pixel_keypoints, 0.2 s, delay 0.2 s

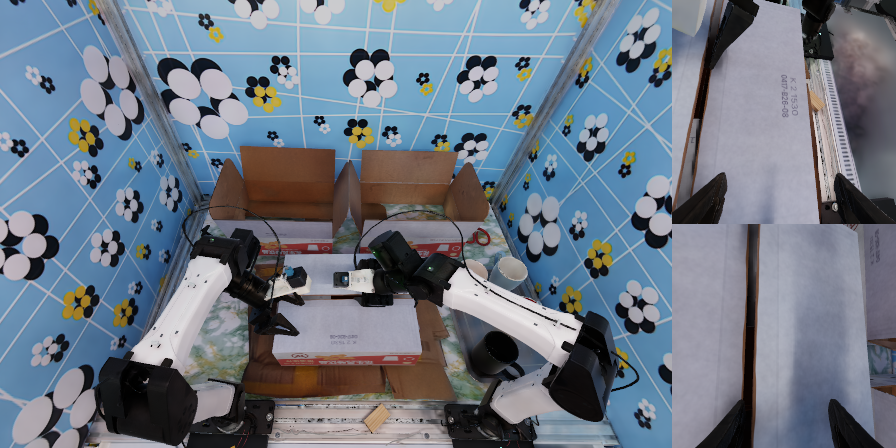R 56 151 766, -52 25 82, 0 -96 29, 58. L -88 201 680, 73 58 37, -6 59 -81, 76. Camera 886, 1 -64 -76

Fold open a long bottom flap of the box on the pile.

R552584525522618520520567523 L415596500456664504463614496
